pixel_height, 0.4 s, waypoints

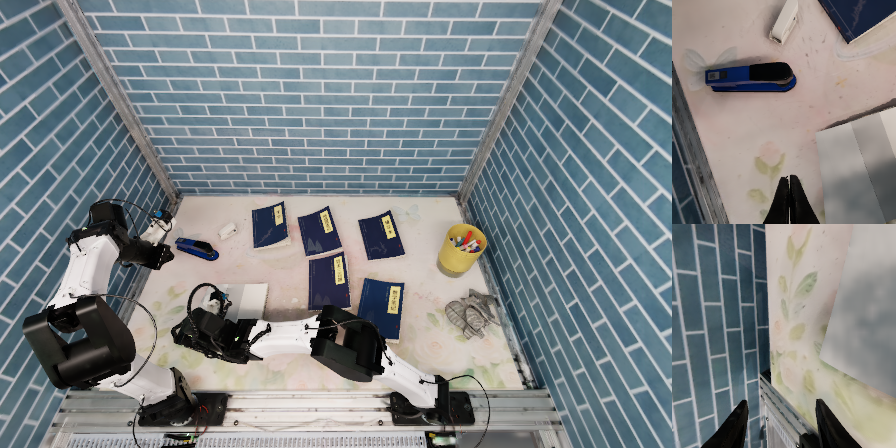R -383 791 289, -82 50 27, 52 85 0, 50. L -457 718 476, 18 88 45, 94 -2 -34, 0. Camera 887, 1 77 64, 100 -1 0

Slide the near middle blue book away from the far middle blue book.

R186323128505511506501 L168256172501500502500
